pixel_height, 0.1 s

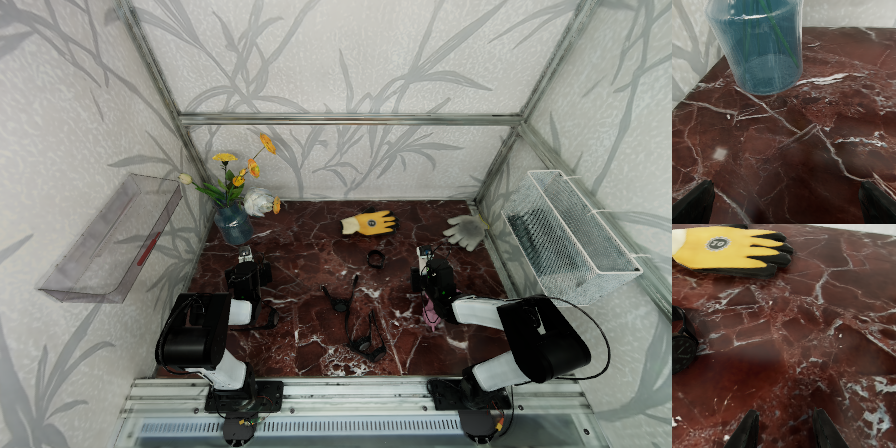R 285 823 485, -7 57 82, 99 -7 13, 34. L -295 815 490, -30 44 84, 95 10 29, 92. Camera 880, 0 77 64, 100 0 0

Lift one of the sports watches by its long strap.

R411273059481512499498
